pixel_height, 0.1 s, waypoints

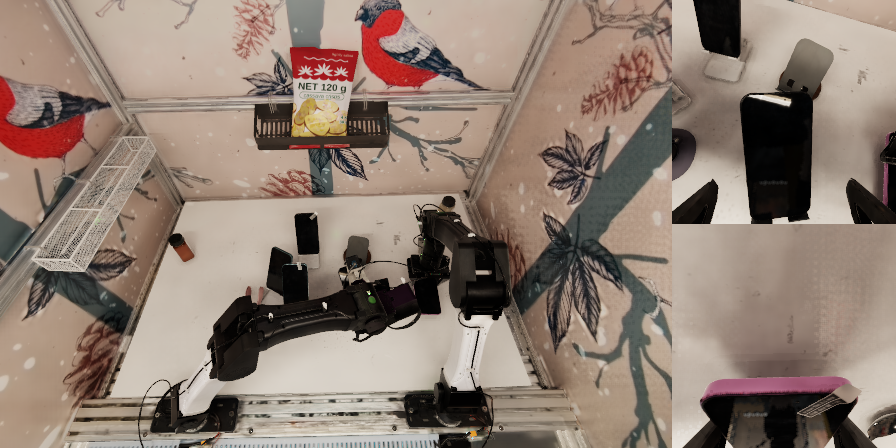R 260 862 464, 2 99 -17, 100 -3 -4, 72. L 49 754 384, -9 68 73, 96 -13 24, 92. Camera 902, -1 78 63, 100 2 0

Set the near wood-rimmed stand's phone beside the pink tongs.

R424286028498499501484 L358291148502499506500
